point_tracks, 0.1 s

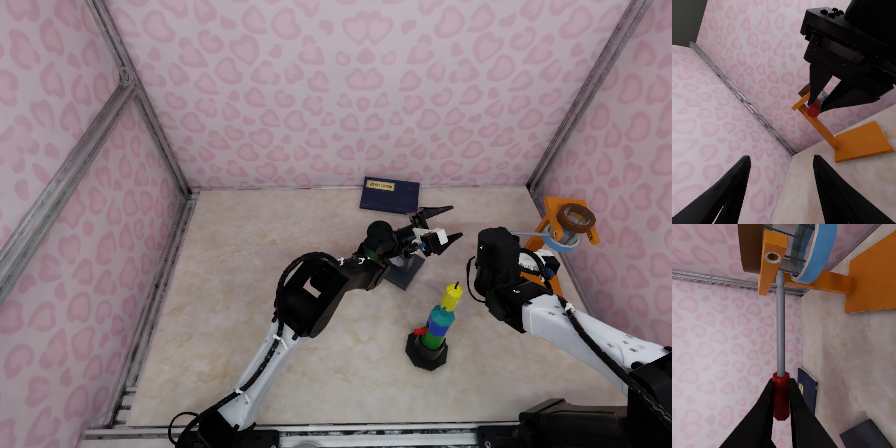R 376 23 822, 45 -49 75, -1 83 55, 15. L 277 -4 859, 93 -34 -11, 36 93 11, 65. Camera 871, 0 -63 -78
0: (494.6, 264.3, 0.732)
1: (503.0, 227.6, 0.812)
2: (498.9, 240.2, 0.831)
10: (404.2, 239.6, 0.873)
11: (457.9, 239.0, 0.864)
12: (446.4, 205.7, 0.854)

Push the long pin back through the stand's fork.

0: (494.8, 262.3, 0.728)
1: (502.6, 227.0, 0.810)
2: (500.0, 234.0, 0.822)
10: (404.2, 239.6, 0.873)
11: (457.9, 239.1, 0.864)
12: (446.4, 205.6, 0.854)
